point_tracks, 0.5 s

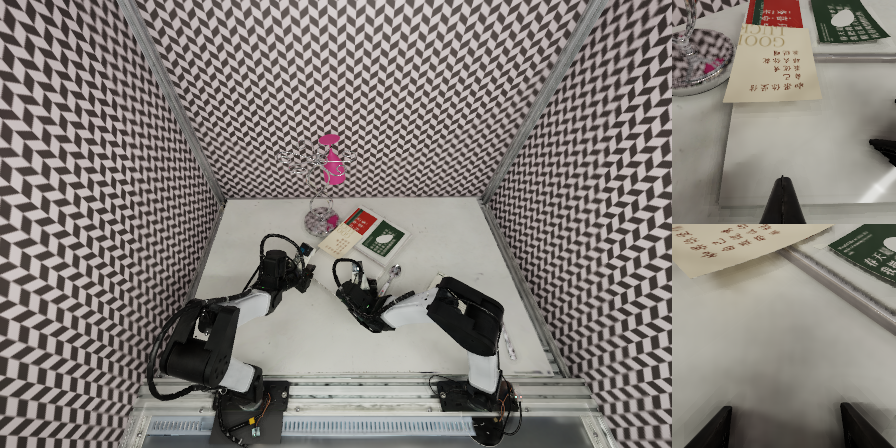R 74 201 936, -6 -28 96, 99 -15 1, 65. L -79 147 915, 57 -16 81, 76 48 -44, 0. Camera 881, -1 -63 -78
0: (363.1, 302.4, 0.821)
1: (345.4, 284.9, 0.936)
2: (370.1, 281.0, 0.937)
10: (286.5, 280.0, 0.818)
11: (314.5, 269.8, 0.910)
12: (310.1, 266.5, 0.919)

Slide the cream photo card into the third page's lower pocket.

0: (364.5, 304.5, 0.827)
1: (347.1, 288.9, 0.943)
2: (371.6, 284.5, 0.944)
10: (297.4, 272.2, 0.853)
11: (321.5, 264.5, 0.950)
12: (317.2, 261.4, 0.958)
